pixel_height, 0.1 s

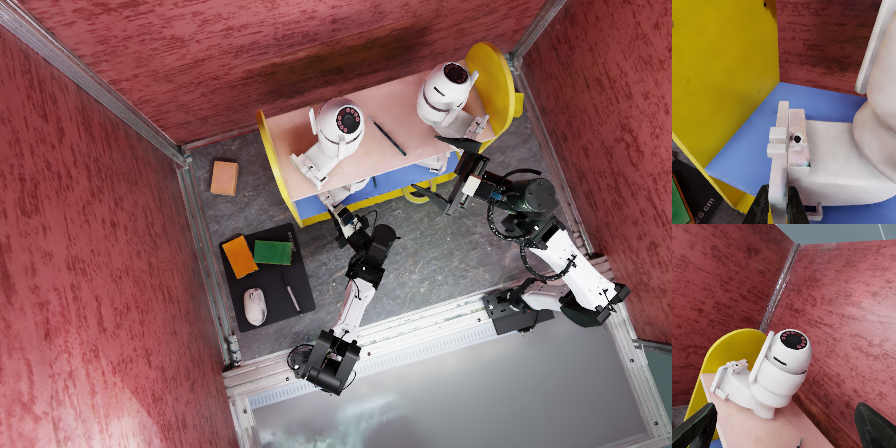R 171 763 228, -92 -22 31, 38 -41 83, 90. L -11 1138 206, -61 28 74, 77 2 63, 10. Camera 1328, 0 99 15, 100 0 0

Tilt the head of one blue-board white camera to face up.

R424163556498498498501 L325215204504470508490
